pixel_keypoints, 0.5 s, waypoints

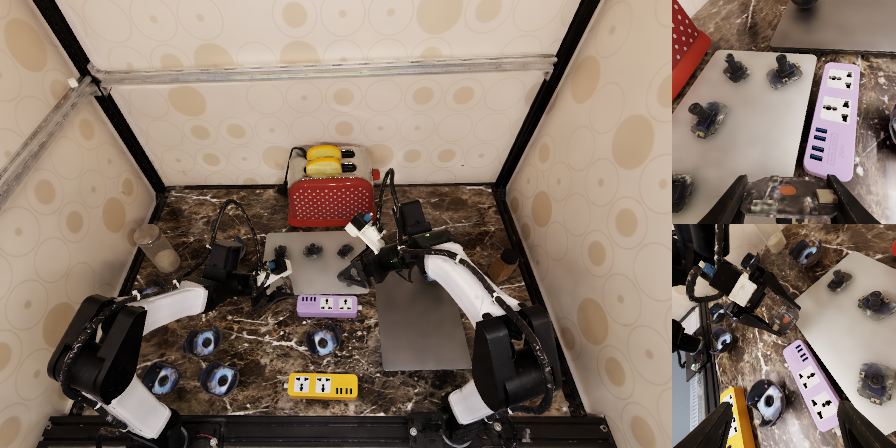R 32 104 824, -81 28 51, 43 -30 85, 76. L -129 159 924, 78 12 61, 26 83 -49, 57. Camera 903, -3 -61 -79

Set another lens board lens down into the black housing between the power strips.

R538542526486580503501570503 L424617409472610436461573411
